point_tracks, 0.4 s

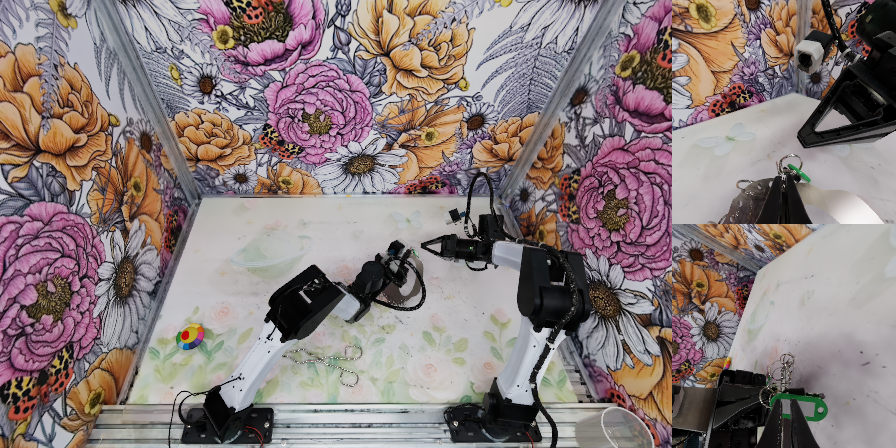R 265 66 970, -88 -5 48, 45 26 85, 7. L 208 88 969, 70 -54 47, 71 53 -46, 4. Camera 886, 0 -65 -76
0: (469.6, 249.8, 0.913)
1: (425.0, 245.3, 0.958)
2: (427.0, 247.2, 0.981)
10: (380.7, 278.9, 0.913)
11: (410.0, 256.1, 0.963)
12: (403.5, 251.5, 0.974)

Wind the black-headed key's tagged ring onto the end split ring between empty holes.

0: (467.2, 243.4, 0.886)
1: (422.2, 246.8, 0.942)
2: (426.2, 245.9, 0.969)
10: (380.7, 278.9, 0.913)
11: (409.5, 255.8, 0.964)
12: (404.0, 251.9, 0.973)
